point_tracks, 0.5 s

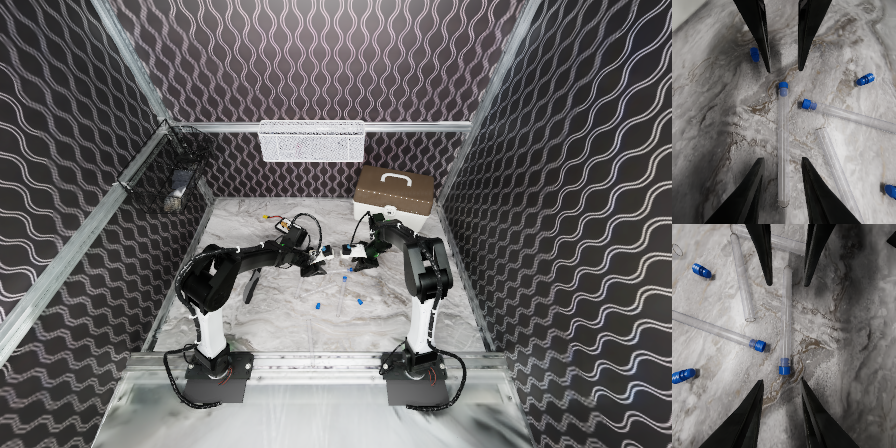R 77 160 956, -55 59 59, -15 -76 63, 37. L -51 172 948, 69 40 61, 11 77 -63, 38. Camera 891, 0 -63 -78
0: (375.2, 248.4, 0.885)
1: (357.0, 271.2, 0.938)
2: (354.1, 258.5, 0.974)
10: (298.9, 258.5, 0.875)
11: (323.5, 274.8, 0.930)
12: (322.3, 261.6, 0.966)

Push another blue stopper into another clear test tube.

0: (375.2, 247.8, 0.883)
1: (356.8, 270.5, 0.936)
2: (353.9, 257.7, 0.972)
10: (299.3, 258.1, 0.875)
11: (324.2, 274.3, 0.929)
12: (323.1, 261.2, 0.965)
